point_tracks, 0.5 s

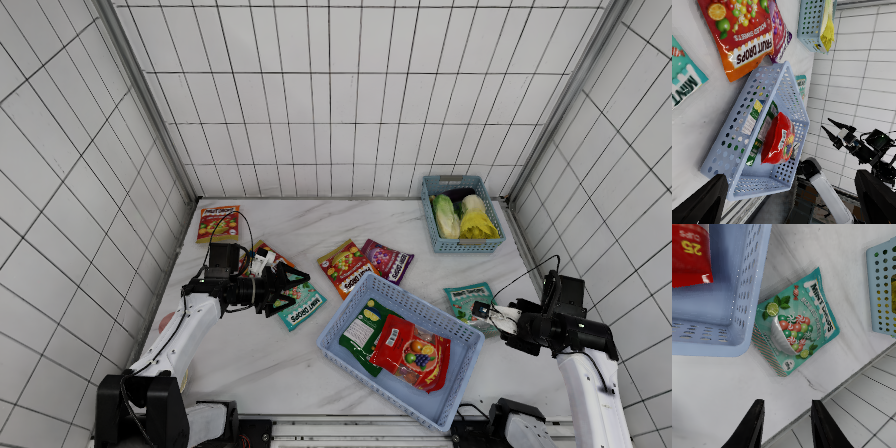R 392 228 782, -4 19 98, 35 -92 20, 36. L -92 156 799, 87 9 49, 41 -67 -61, 88. Camera 890, 0 -65 -76
0: (538.8, 328.7, 0.664)
1: (502.9, 334.8, 0.776)
2: (508.9, 311.2, 0.787)
10: (246.2, 290.5, 0.740)
11: (305.2, 276.9, 0.766)
12: (289.5, 302.2, 0.832)

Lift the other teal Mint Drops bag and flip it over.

0: (534.6, 318.9, 0.655)
1: (496.2, 335.3, 0.756)
2: (505.2, 313.6, 0.776)
10: (224.4, 303.5, 0.766)
11: (278.5, 280.7, 0.816)
12: (265.2, 309.0, 0.870)
